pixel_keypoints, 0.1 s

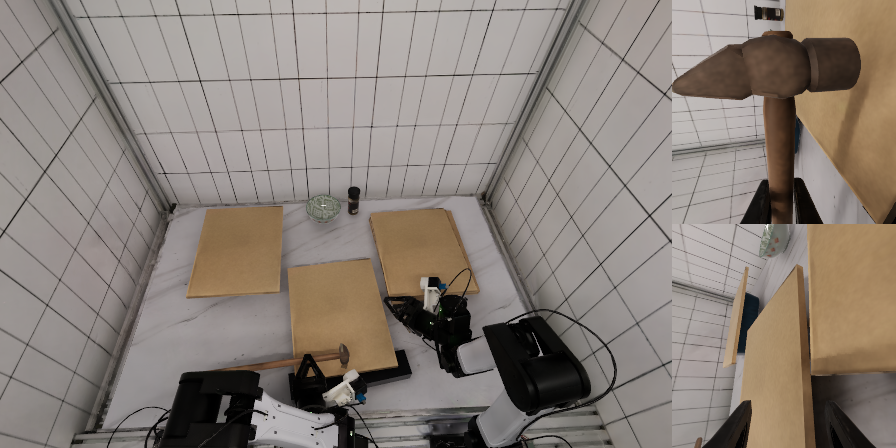R 149 213 921, -69 -28 67, 47 52 71, 55. L -60 308 778, -12 -58 81, 7 81 59, 15. Camera 919, 0 -65 -76

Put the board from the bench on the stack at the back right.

R596652500550611497561629503 L477796538472720528471712540
